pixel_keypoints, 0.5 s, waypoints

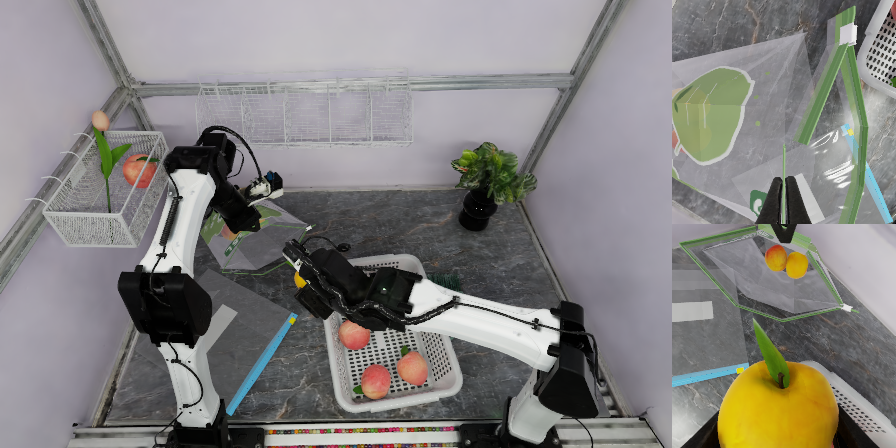R -43 111 731, -42 -7 90, 66 -71 25, 68. L -189 5 827, 28 46 84, 56 64 -53, 1. Camera 875, -1 -64 -77

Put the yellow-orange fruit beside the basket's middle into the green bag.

R465576576423535527450514527 L391463501420507502417501498
